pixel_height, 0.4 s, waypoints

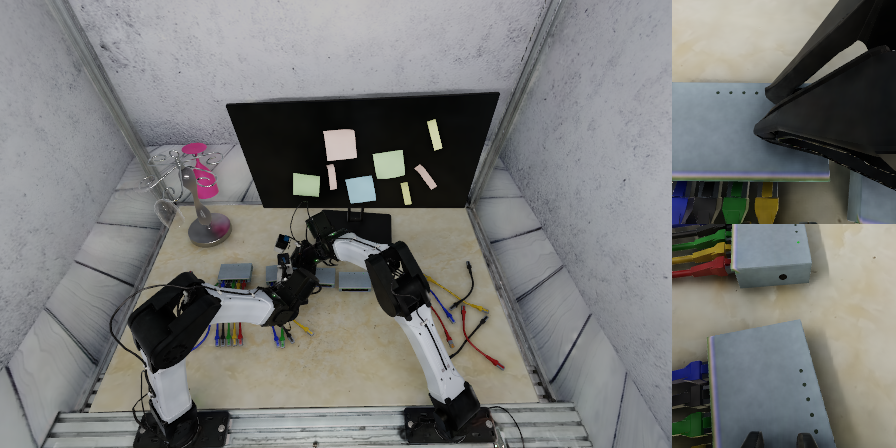R -150 836 570, -76 65 3, 6 3 100, 14. L -145 837 507, -12 64 76, 99 -1 16, 18. Camera 877, 0 74 67, 100 1 0

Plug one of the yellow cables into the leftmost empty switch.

R290261068502500503499 L267282071496510502501
